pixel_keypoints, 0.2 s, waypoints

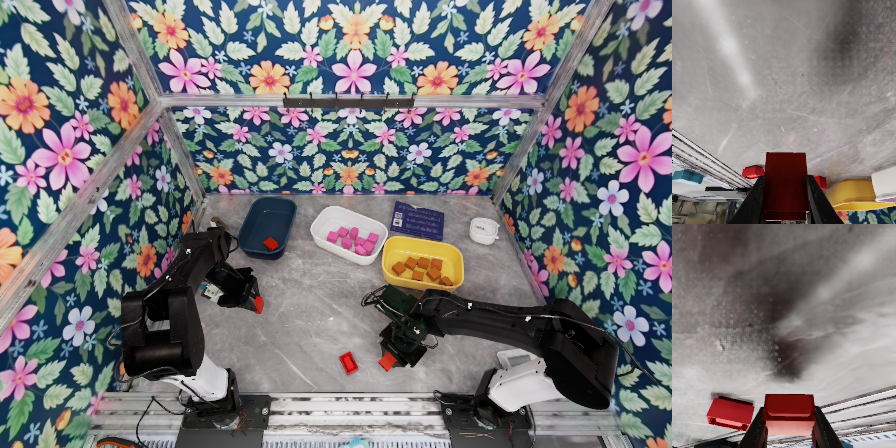R 140 341 803, -25 73 64, 69 59 -41, 31. L -217 209 838, 40 65 65, 16 -74 65, 31. Camera 875, 0 -65 -76

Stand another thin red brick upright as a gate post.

R565662484542683490548690511 L391581500420612488418622512
